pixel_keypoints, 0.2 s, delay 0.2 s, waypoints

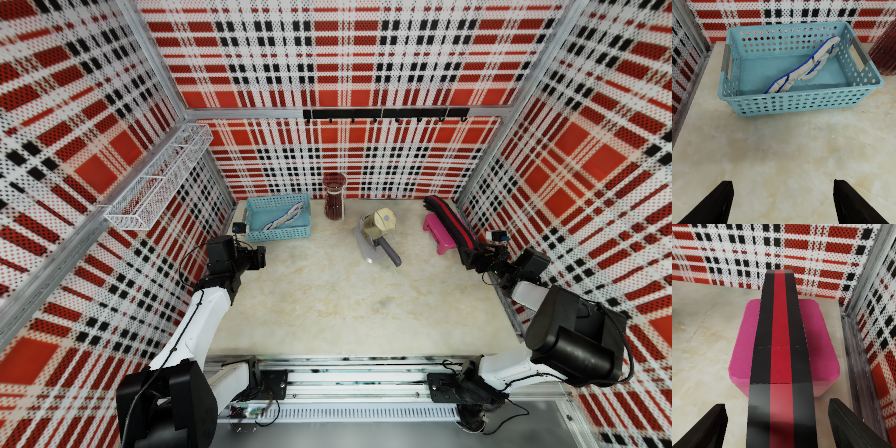R 496 87 792, -22 -47 86, 97 -17 15, 72. L -284 88 748, 0 -25 97, 100 -1 -1, 70. Camera 798, 0 -64 -77

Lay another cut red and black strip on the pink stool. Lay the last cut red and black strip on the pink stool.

R669571484627541486652533487 L402561500432538500403539500
